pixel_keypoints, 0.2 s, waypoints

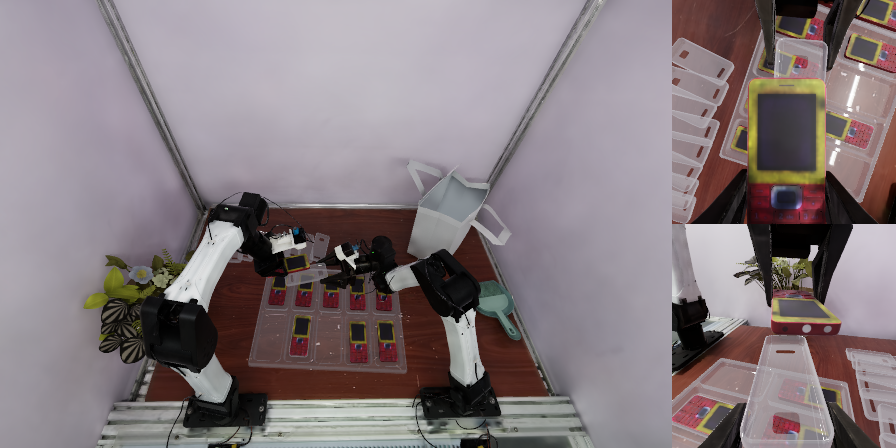R -40 142 864, -97 15 -17, -23 -75 62, 54. L -150 114 806, 40 52 75, 28 71 -64, 52. Camera 903, 3 -65 -76

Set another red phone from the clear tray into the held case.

R516563496477579514476566486 L421535508450571521449557488
